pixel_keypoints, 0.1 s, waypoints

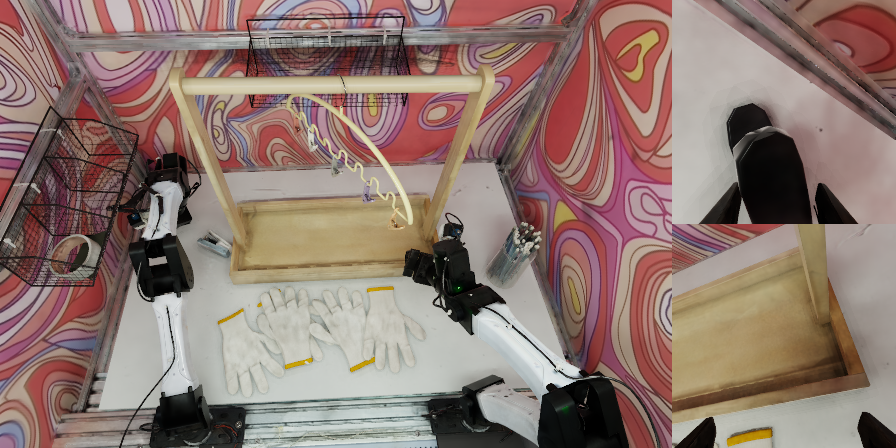R 216 85 963, -12 -28 95, 95 24 19, 93. L -482 -11 1161, -45 40 80, -48 -86 16, 48. Camera 987, -1 -55 -83

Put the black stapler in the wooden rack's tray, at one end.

R608583500 L341468502333491498337500504
